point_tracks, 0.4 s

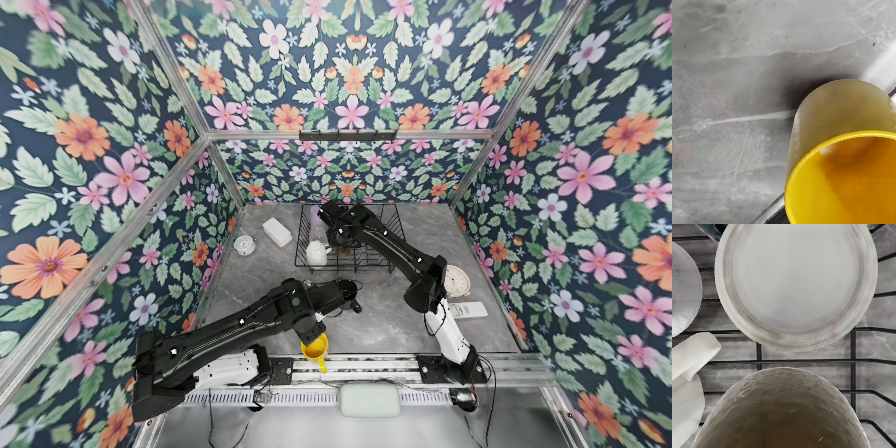R 29 68 767, -2 28 96, 100 1 1, 67. L -80 302 592, 0 60 80, 65 61 -45, 39. Camera 801, 0 -63 -77
0: (345.5, 234.9, 0.652)
1: (332.1, 242.0, 0.766)
2: (355.0, 242.1, 0.768)
10: (303.5, 317.8, 0.496)
11: (314.7, 335.6, 0.579)
12: (302.9, 318.8, 0.605)

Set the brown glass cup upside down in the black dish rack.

0: (346.8, 236.3, 0.649)
1: (339.6, 244.2, 0.764)
2: (351.9, 244.0, 0.763)
10: (302.2, 319.5, 0.500)
11: (311.5, 337.0, 0.583)
12: (299.4, 320.2, 0.608)
